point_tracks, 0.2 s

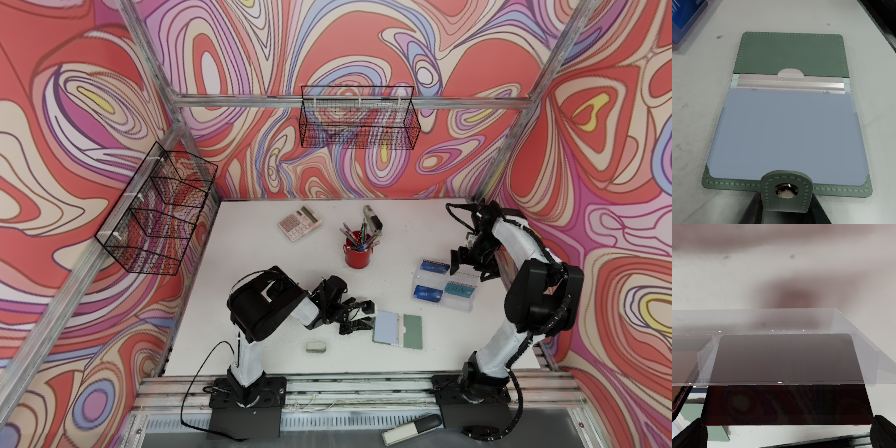R 411 161 864, -4 72 69, 97 20 -15, 89. L 105 316 873, 85 40 34, -9 76 -65, 21. Camera 888, 1 -63 -77
0: (482.3, 250.1, 0.781)
1: (448.9, 271.3, 0.872)
2: (485.0, 279.2, 0.855)
10: (336.7, 312.7, 0.832)
11: (368.8, 330.0, 0.860)
12: (369.0, 317.2, 0.886)

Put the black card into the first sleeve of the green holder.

0: (481.5, 248.0, 0.789)
1: (448.3, 269.3, 0.880)
2: (484.4, 277.2, 0.863)
10: (336.8, 312.7, 0.832)
11: (368.9, 328.8, 0.862)
12: (369.0, 318.3, 0.884)
